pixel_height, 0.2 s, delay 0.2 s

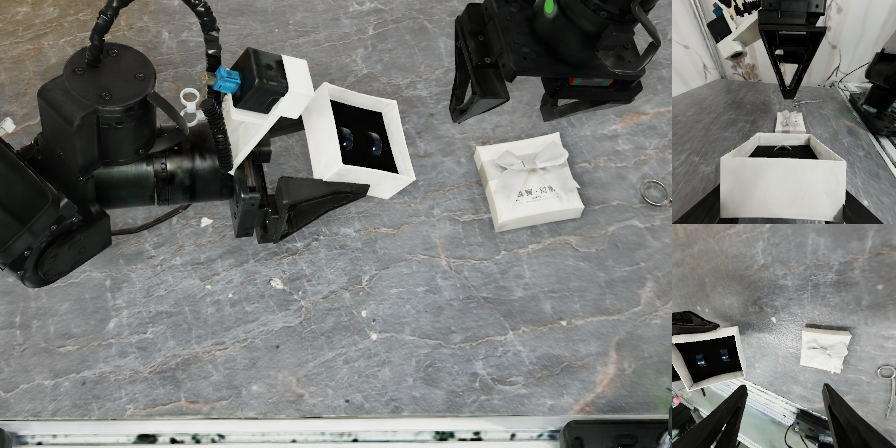R 113 566 361, -32 95 -4, 93 32 17, 74. L -11 602 344, 96 21 19, 20 0 -98, 68. Camera 692, -2 91 42, 100 2 0

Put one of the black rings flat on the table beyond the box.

R450099140493498534490 L341152089500500500496
